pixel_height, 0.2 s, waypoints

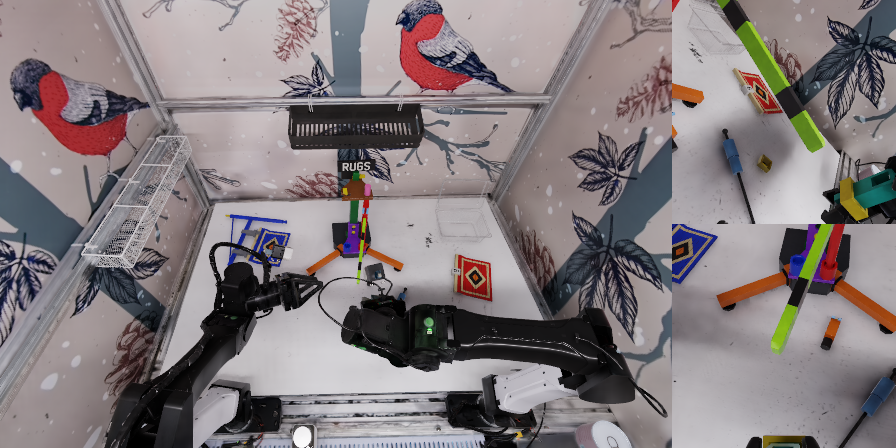R 69 633 310, -19 61 77, 97 1 24, 16. L -57 661 372, 93 12 35, 33 -69 -65, 44. Camera 876, -1 76 65, 100 1 0

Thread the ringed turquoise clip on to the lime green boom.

R364294233500530499485 L315283212500501501501
